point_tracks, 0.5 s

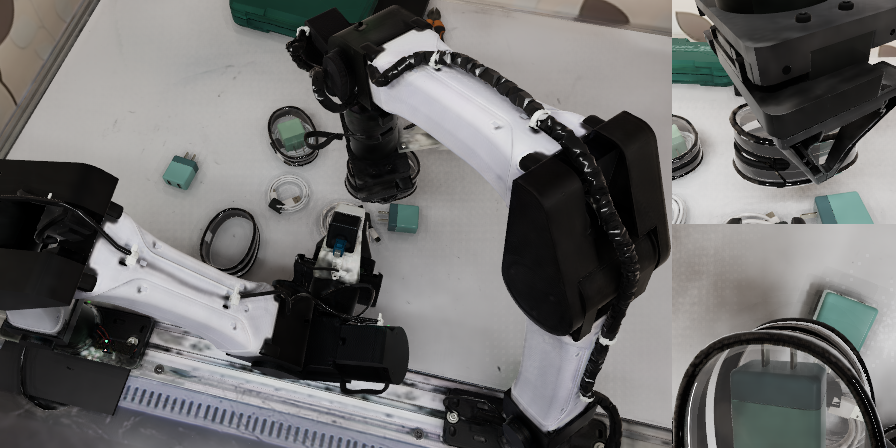R 56 -72 686, 13 32 94, 21 92 -34, 76. L 21 3 645, 24 -80 55, 97 23 -10, 19. Camera 698, 0 -43 -90
0: (371.9, 126.1, 0.573)
1: (369.6, 140.0, 0.702)
2: (386.5, 202.8, 0.670)
10: (328.7, 310.8, 0.579)
11: (367.5, 229.8, 0.643)
12: (337.9, 222.8, 0.647)

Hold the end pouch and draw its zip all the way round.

0: (392.6, 111.7, 0.611)
1: (390.3, 121.9, 0.737)
2: (404.5, 176.2, 0.715)
10: (297.9, 245.8, 0.576)
11: (337.4, 193.0, 0.668)
12: (308.7, 188.7, 0.674)
